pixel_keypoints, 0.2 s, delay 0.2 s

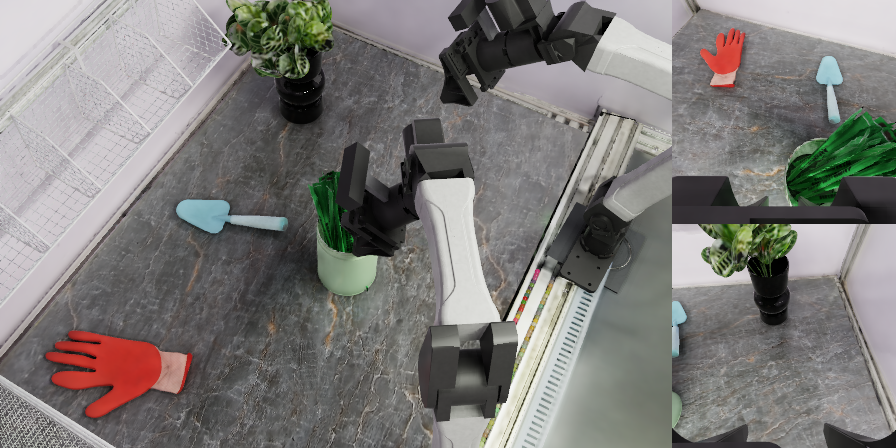R 207 -236 1150, -63 0 78, 55 -71 44, 73. L 39 30 1030, -69 31 65, 14 -83 54, 29. Camera 1094, 1 -51 -86

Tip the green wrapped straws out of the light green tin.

R679276500 L573499532513515524511559523
